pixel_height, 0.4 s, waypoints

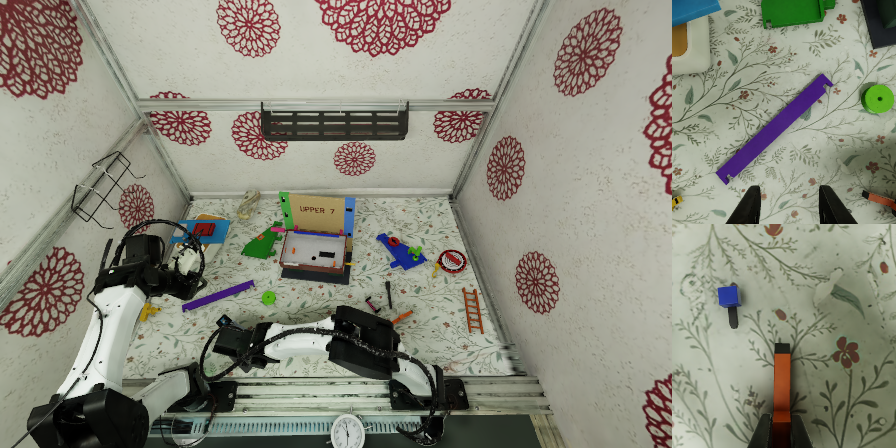R -255 853 248, -38 88 28, 59 0 80, 9. L -385 698 375, 17 87 46, 94 0 -34, 34. Camera 879, 0 77 64, 100 0 0

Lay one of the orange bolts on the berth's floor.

R245343071500500500491 L197282181500500500501
